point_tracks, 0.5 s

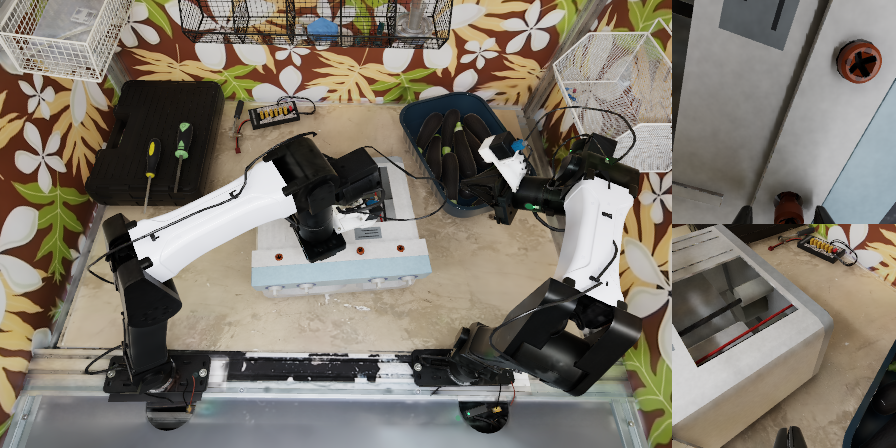R 243 -69 707, -73 -18 66, 55 -73 41, 0. L -31 45 701, 2 46 89, 41 81 -43, 30. Camera 834, 1 -48 -88
0: (539.0, 194.8, 0.628)
1: (466.2, 189.9, 0.703)
2: (470.7, 182.4, 0.711)
10: (314.5, 217.2, 0.595)
11: (324.4, 260.2, 0.691)
12: (313.7, 237.4, 0.712)

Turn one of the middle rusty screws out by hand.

0: (539.0, 194.9, 0.628)
1: (466.2, 189.9, 0.703)
2: (470.7, 182.4, 0.711)
10: (315.6, 219.5, 0.600)
11: (321.2, 257.0, 0.700)
12: (317.0, 244.8, 0.712)
